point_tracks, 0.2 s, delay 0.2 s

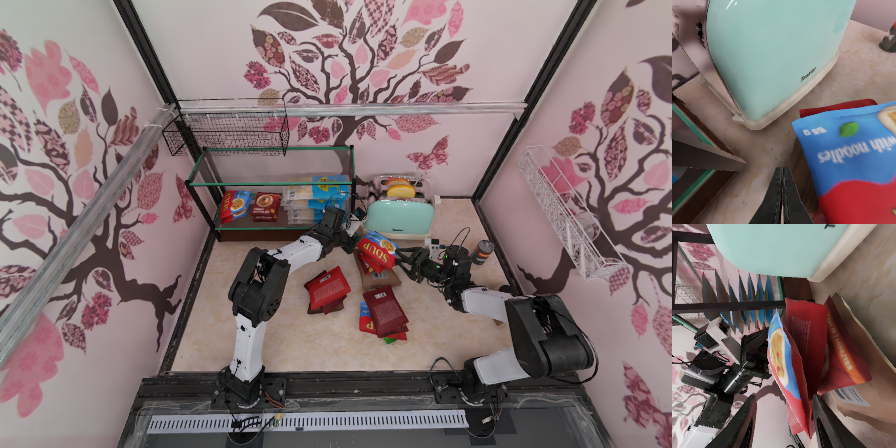R 207 106 877, -74 -30 60, 21 74 64, 47. L 81 46 969, 64 -1 76, 62 59 -52, 0. Camera 883, -1 -64 -77
0: (435.4, 271.8, 0.806)
1: (399.1, 249.7, 0.856)
2: (400.4, 263.3, 0.899)
10: (337.0, 238.4, 0.877)
11: (360.4, 238.6, 0.964)
12: (356.7, 235.1, 0.974)

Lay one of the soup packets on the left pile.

0: (429.1, 267.1, 0.814)
1: (394.2, 244.3, 0.864)
2: (395.5, 258.1, 0.908)
10: (341.1, 239.2, 0.867)
11: (364.5, 238.4, 0.953)
12: (360.7, 234.9, 0.963)
